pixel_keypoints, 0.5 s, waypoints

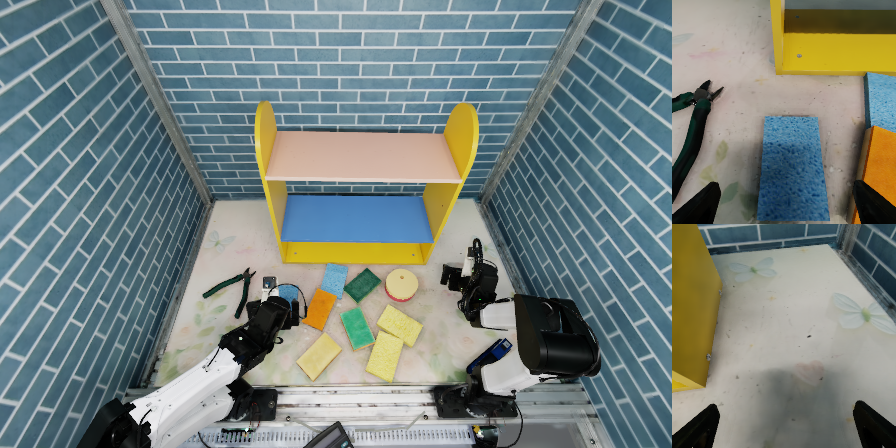R 406 147 956, 13 -35 93, 99 11 -9, 94. L -170 228 849, -1 -23 97, 100 -2 1, 94. Camera 894, 0 -63 -77

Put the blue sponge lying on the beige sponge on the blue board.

R634597500 L436661503463626504426627504
